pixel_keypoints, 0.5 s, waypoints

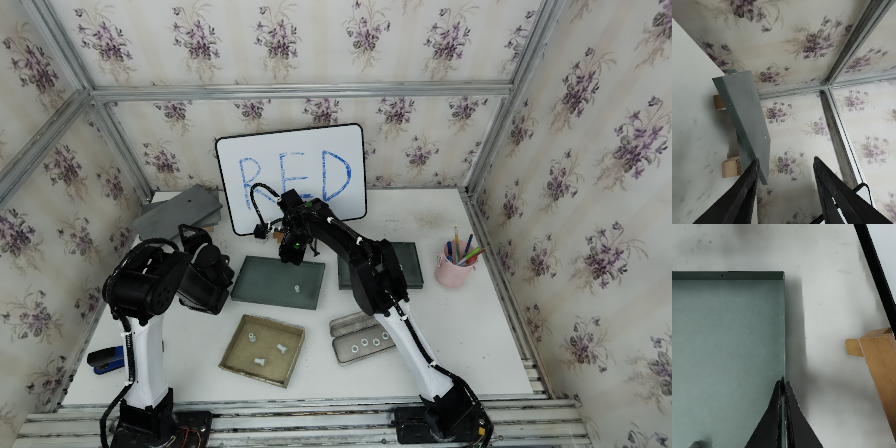R -150 100 993, -44 54 72, 16 -74 66, 2. L -415 28 936, -70 -58 41, 14 -68 -72, 50. Camera 863, 0 -65 -76

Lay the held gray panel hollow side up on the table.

R464520498448554501450548496 L375560541347512539354538544
